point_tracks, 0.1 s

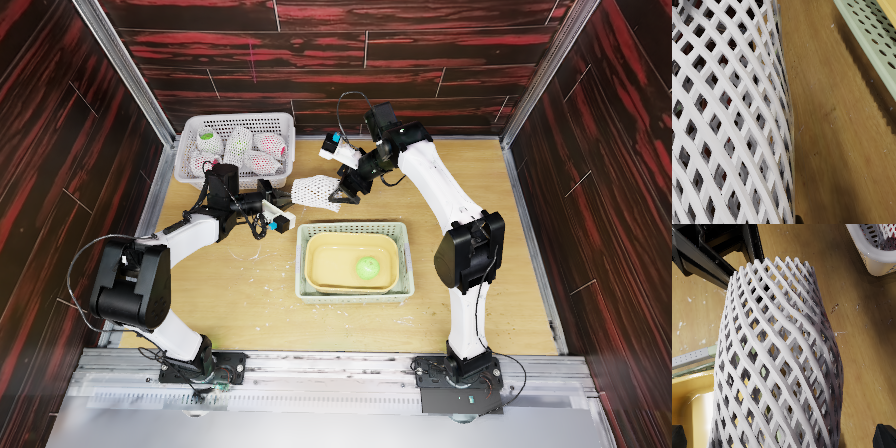R 5 -95 847, -69 32 65, 25 -74 62, 88. L -107 -66 897, 87 -17 47, -15 81 57, 3. Camera 916, -2 -49 -87
0: (375.6, 163.7, 0.768)
1: (332.3, 200.5, 0.814)
2: (343.2, 170.6, 0.880)
10: (248.2, 205.2, 0.841)
11: (293.8, 202.0, 0.903)
12: (294.5, 194.5, 0.890)

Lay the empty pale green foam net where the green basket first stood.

0: (369.9, 166.2, 0.780)
1: (328.0, 202.6, 0.827)
2: (339.1, 172.1, 0.893)
10: (248.2, 205.1, 0.840)
11: (293.9, 201.4, 0.902)
12: (294.5, 194.8, 0.891)
